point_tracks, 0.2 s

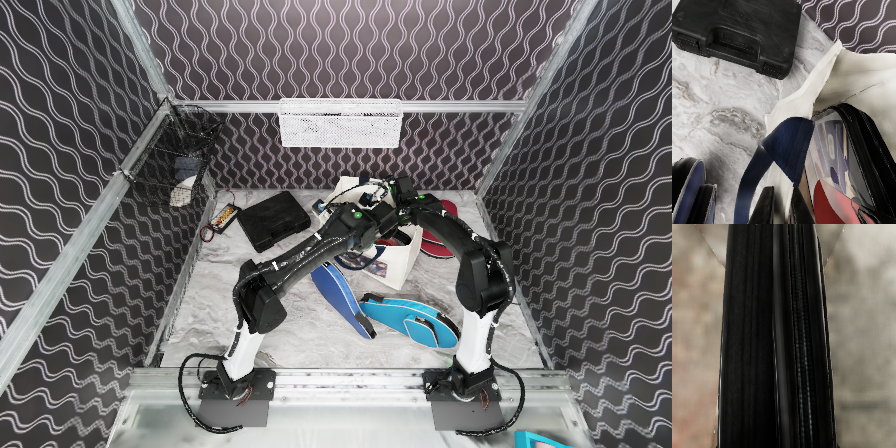R 118 14 934, -52 27 81, 52 -66 55, 33. L -1 23 806, -33 -6 94, 68 -71 19, 11. Camera 883, 0 -62 -79
0: (396.2, 217.7, 0.836)
1: (367.8, 233.4, 0.920)
2: (374.9, 222.9, 0.948)
10: (351.3, 236.1, 0.693)
11: (339.2, 228.1, 0.809)
12: (331.9, 235.7, 0.803)

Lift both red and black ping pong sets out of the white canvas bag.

0: (397.2, 209.8, 0.794)
1: (370.8, 221.9, 0.891)
2: (373.7, 217.6, 0.901)
10: (351.7, 235.7, 0.693)
11: (338.8, 228.4, 0.809)
12: (332.7, 234.8, 0.804)
